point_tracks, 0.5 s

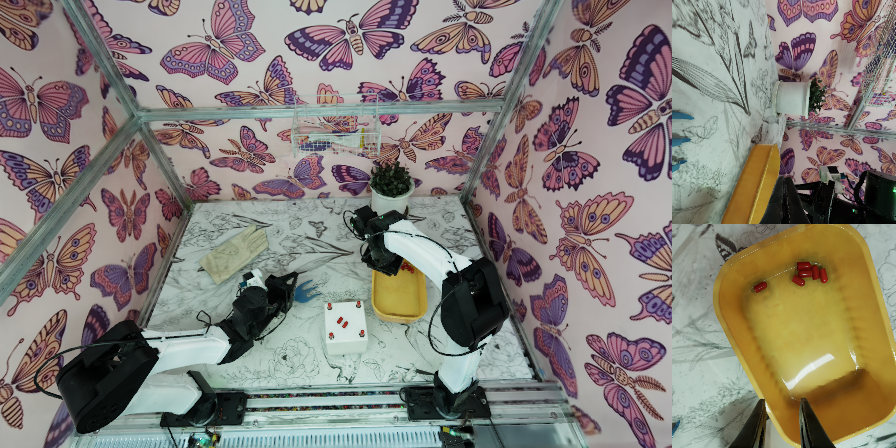R 143 131 861, 20 48 86, 86 32 -38, 25. L -118 146 828, 44 -52 73, 8 -79 -61, 0. Camera 874, -2 -65 -76
0: (381.9, 252.4, 0.758)
1: (377.6, 265.6, 0.869)
2: (391.8, 271.4, 0.852)
10: (268.4, 306.6, 0.740)
11: (294.3, 273.3, 0.822)
12: (294.3, 278.1, 0.834)

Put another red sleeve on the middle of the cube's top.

0: (383.7, 247.0, 0.797)
1: (385.0, 257.5, 0.910)
2: (395.8, 266.6, 0.886)
10: (268.4, 306.7, 0.741)
11: (294.3, 273.3, 0.822)
12: (294.3, 278.1, 0.834)
